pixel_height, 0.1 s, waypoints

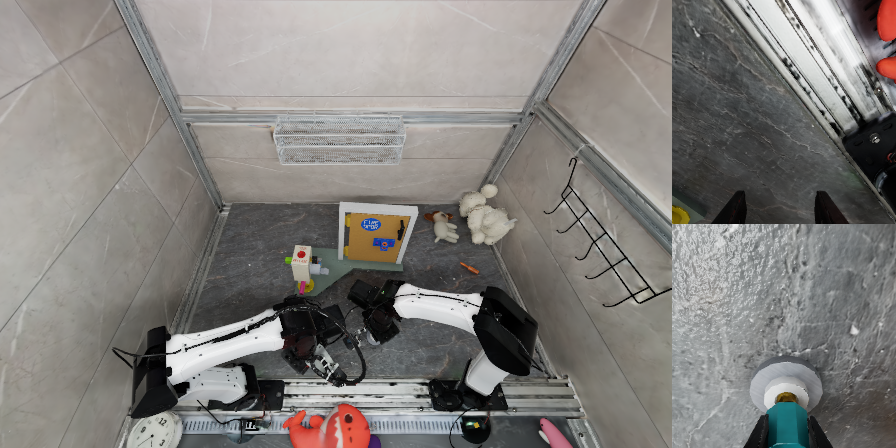R 128 855 281, -2 100 -1, -51 0 86, 23. L -71 769 193, 0 100 0, -63 0 -77, 40. Camera 901, 0 77 64, 100 0 0

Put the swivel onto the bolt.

R376333035497565498477 L308356133500499501501
